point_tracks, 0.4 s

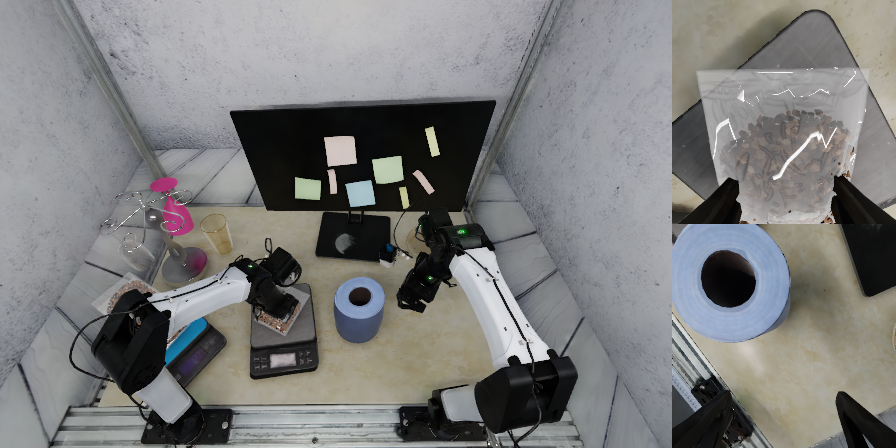R 181 160 750, -23 54 81, 53 -63 57, 86. L -158 242 876, 10 52 85, 89 33 -31, 59. Camera 882, -1 -66 -75
0: (434.7, 269.0, 0.652)
1: (401.7, 307.1, 0.719)
2: (418.8, 274.0, 0.780)
10: (268.3, 295.5, 0.774)
11: (292.1, 315.2, 0.864)
12: (268.7, 303.5, 0.888)

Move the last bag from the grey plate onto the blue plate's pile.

0: (434.7, 269.0, 0.652)
1: (401.6, 307.2, 0.719)
2: (418.8, 273.8, 0.780)
10: (266.7, 293.8, 0.765)
11: (283.9, 311.6, 0.860)
12: (272.2, 306.1, 0.871)
